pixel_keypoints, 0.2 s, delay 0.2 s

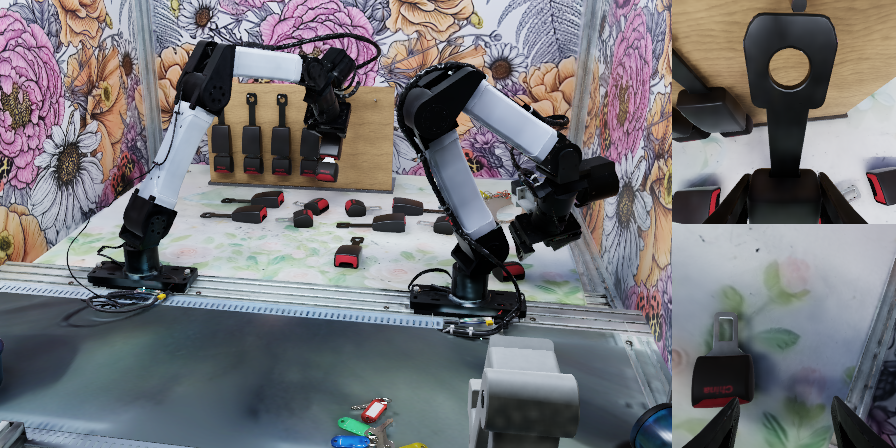R 385 49 1288, 4 60 80, 95 -26 15, 67. L -6 -220 1630, 17 40 90, 97 12 -23, 47. Camera 595, 0 -93 -38

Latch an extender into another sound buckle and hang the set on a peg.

R700482501653534502697526509 L490313500504350505495348499
